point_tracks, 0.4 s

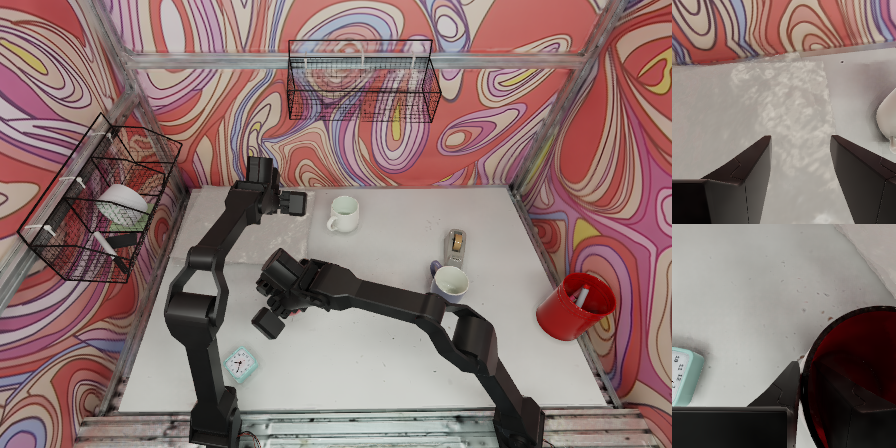R -140 180 826, -53 27 81, 52 -65 55, 6. L -161 -63 959, 10 -10 99, 99 9 -9, 35. Camera 865, 0 -64 -76
0: (299.0, 294.9, 0.729)
1: (273.2, 304.5, 0.819)
2: (279.9, 296.0, 0.833)
10: (264.2, 202.4, 0.840)
11: (287.2, 201.8, 0.956)
12: (267.8, 200.0, 0.961)

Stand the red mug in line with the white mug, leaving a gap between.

0: (335.4, 269.2, 0.763)
1: (310.3, 275.8, 0.862)
2: (316.0, 270.7, 0.871)
10: (264.2, 202.4, 0.840)
11: (287.2, 201.7, 0.956)
12: (267.8, 200.0, 0.961)
